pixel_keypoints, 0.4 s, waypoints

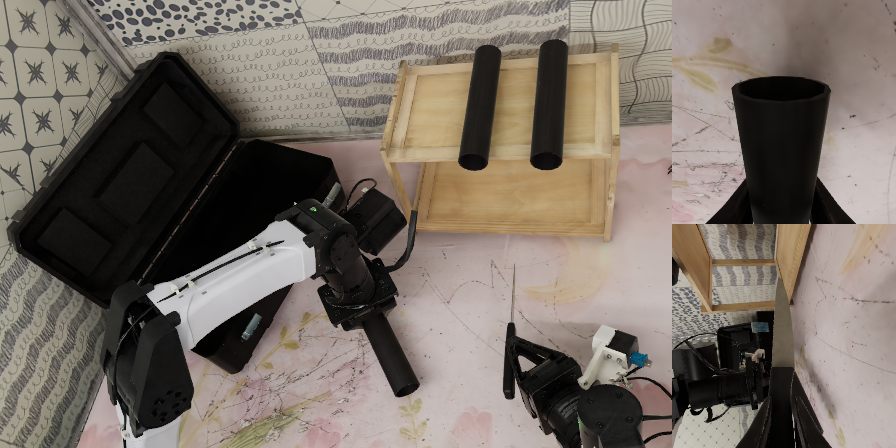R 231 161 770, -36 -52 77, 38 68 63, 18. L 53 138 915, 28 53 80, 89 -46 -1, 38. Camera 866, -30 -53 -79

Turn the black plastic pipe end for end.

R744798500679683508682695492 L505601507530646509526663499
